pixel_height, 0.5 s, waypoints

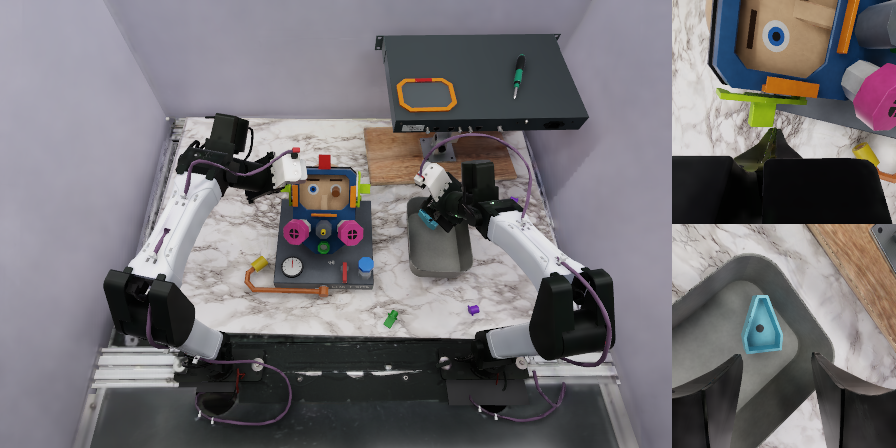R 273 837 525, -32 73 61, 60 -34 72, 57. L -129 725 505, 61 71 34, 16 31 -94, 0. Camera 956, 0 87 49, 100 -1 0

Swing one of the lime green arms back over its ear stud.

R442208119500500500501 L281185206501501500500
